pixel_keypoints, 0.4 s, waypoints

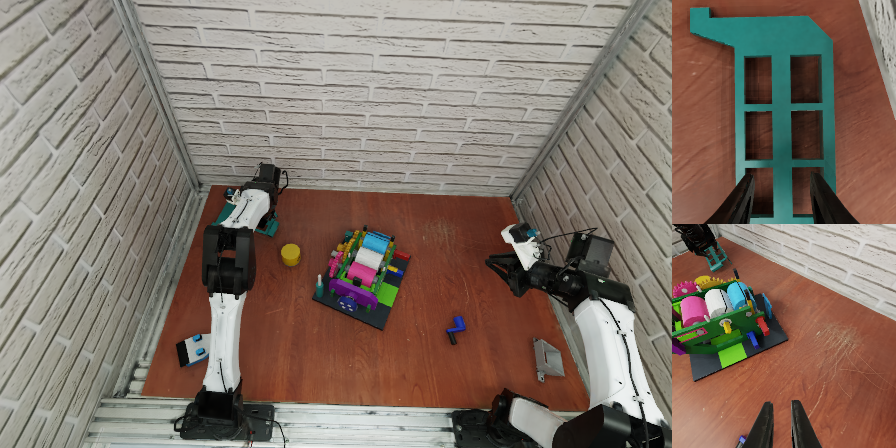R 361 86 777, -54 -19 82, 78 -48 40, 15. L -252 -26 1084, -35 20 91, 39 -86 34, 41. Camera 905, 4 -61 -79

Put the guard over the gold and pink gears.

R711581500652561502659551498 L426472498423470498414499495
